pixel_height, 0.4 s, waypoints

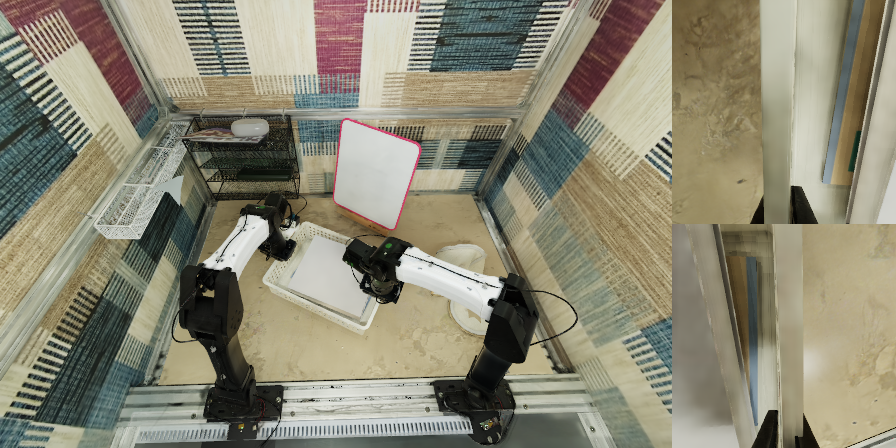R 121 752 352, 10 98 16, 90 -2 -44, 11. L -173 760 481, 7 99 15, 90 1 -43, 11. Camera 880, -1 78 63, 100 1 0

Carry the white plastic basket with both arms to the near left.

R354302118501466500489 L244290116500467500489
